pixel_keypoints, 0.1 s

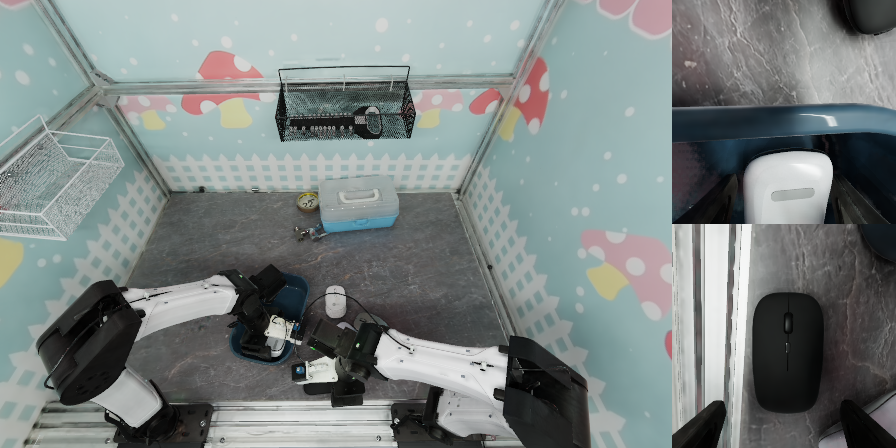R 4 360 667, -23 64 74, -12 -77 63, 84. L -167 311 743, 21 76 62, -22 65 -73, 66. Camera 797, 0 -63 -78

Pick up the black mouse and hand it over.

R512709529501768523496692527 L416631470428694474441646475
